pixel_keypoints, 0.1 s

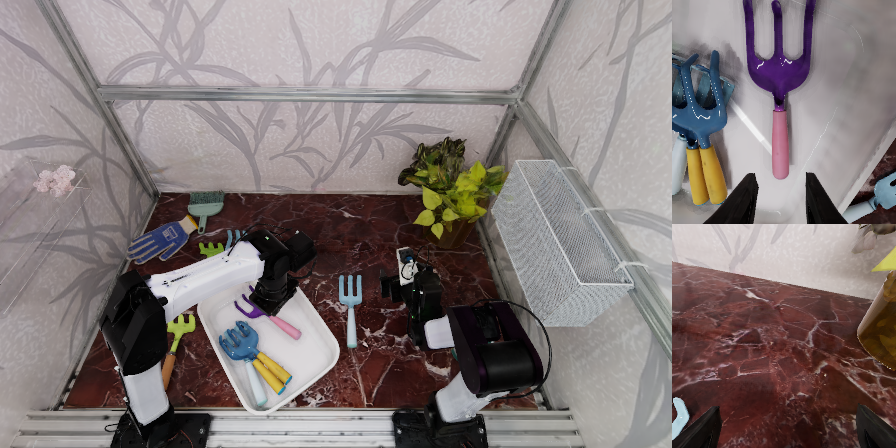R 176 125 945, -16 -48 86, 97 -22 6, 94. L -149 199 842, -11 59 80, 59 -61 53, 35. Camera 884, 1 -64 -77

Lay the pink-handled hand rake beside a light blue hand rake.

R579610500 L438594516449610517431639513
